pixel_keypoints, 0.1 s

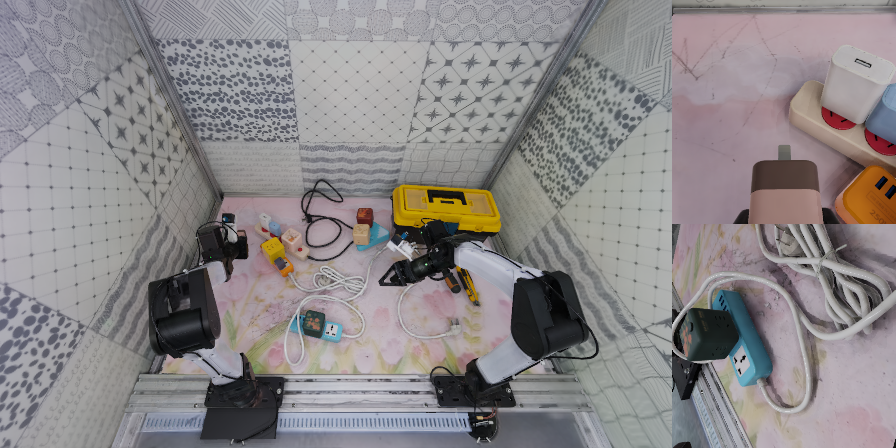R 159 168 811, -78 45 43, 52 11 85, 88. L -328 53 933, 2 -31 95, 100 2 -1, 27. Camera 868, 1 -63 -78

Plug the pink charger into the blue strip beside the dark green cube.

R590561500545586495559582504 L394552434419545443413544448
